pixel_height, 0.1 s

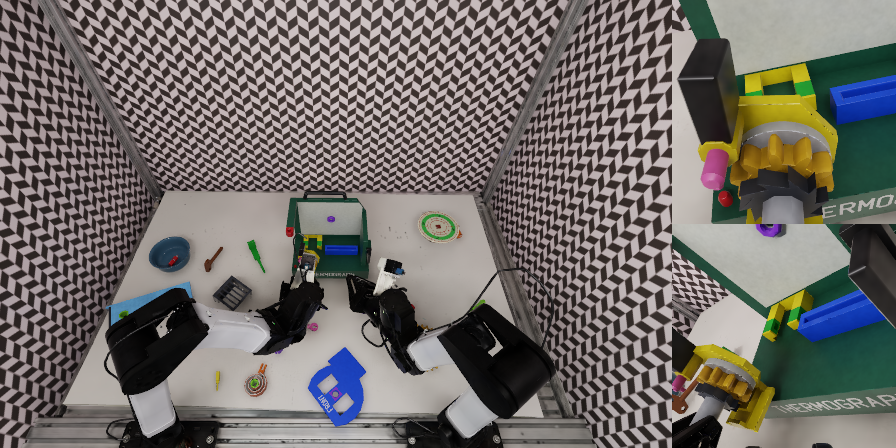R 44 754 440, -49 23 84, 69 69 22, 20. L -77 772 466, 7 36 93, 98 14 -13, 16. Camera 870, 0 77 64, 100 0 0

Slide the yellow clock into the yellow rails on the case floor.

R353280115500500500501 L310266109513489482484
